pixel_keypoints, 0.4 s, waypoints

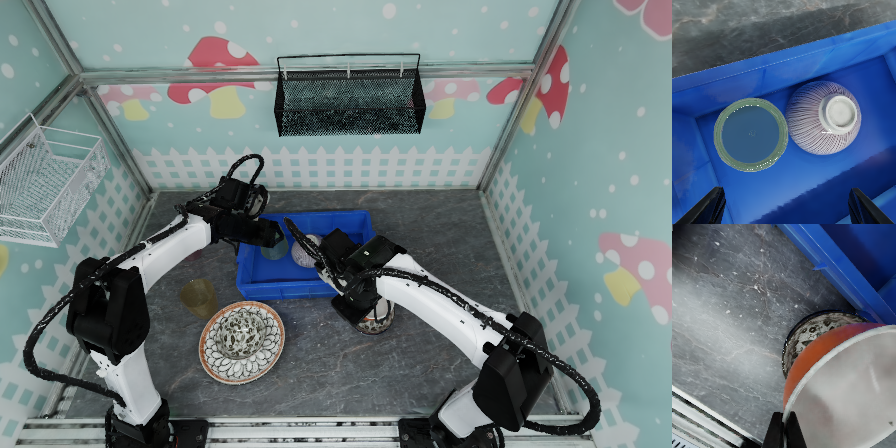R 42 186 775, -5 51 86, 70 -60 40, 3. L -182 29 937, 37 17 92, 91 12 -39, 75. Camera 884, 0 -64 -77

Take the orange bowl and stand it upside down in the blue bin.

R533576476504612464510607466 L392521460446524430422531457
